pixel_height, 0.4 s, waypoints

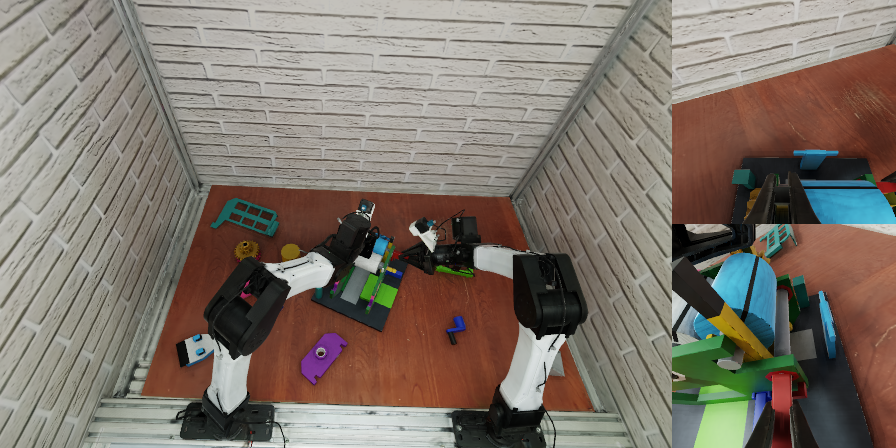R 226 825 527, -86 46 23, 40 31 86, 13. L 106 756 567, 37 47 80, 91 0 -42, 10. Camera 905, 3 79 61, 100 -4 0

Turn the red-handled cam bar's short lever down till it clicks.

R403256082534500483487 L364230149500500500490
